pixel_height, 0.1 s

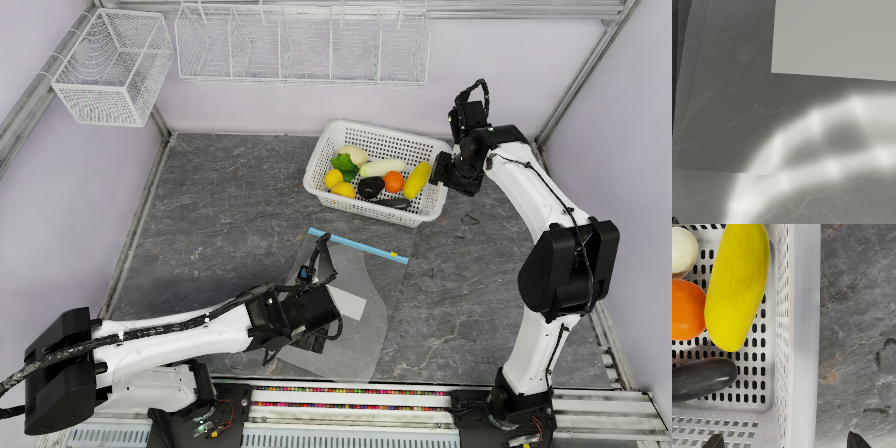R 258 691 542, -2 92 38, 95 14 -28, 56. L -81 770 233, 6 94 33, 96 4 -29, 96. Camera 845, 0 85 53, 100 0 0

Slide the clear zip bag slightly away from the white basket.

R446183153500500500499 L305342059485504502500
